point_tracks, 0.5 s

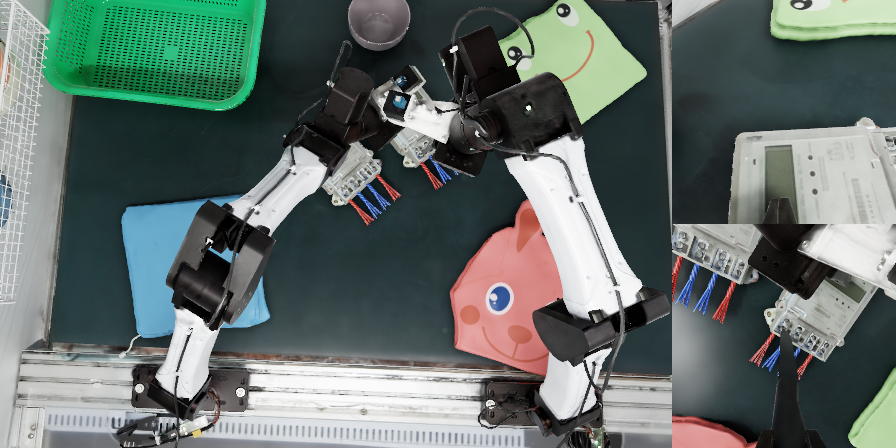R 166 -124 752, -10 -5 99, 35 -94 -1, 18. L 115 -210 913, 69 -37 62, 54 83 -10, 0. Camera 940, 0 -13 -99
0: (479.3, 128.5, 0.633)
1: (444.0, 151.9, 0.753)
2: (453.1, 127.9, 0.752)
10: (356.1, 122.9, 0.838)
11: (403.7, 110.8, 0.912)
12: (397.5, 101.7, 0.914)

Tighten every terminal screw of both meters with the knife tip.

0: (488.0, 127.3, 0.640)
1: (449.3, 139.1, 0.758)
2: (462.3, 140.5, 0.760)
10: (354.7, 125.9, 0.844)
11: (401.3, 115.2, 0.920)
12: (395.2, 106.3, 0.923)
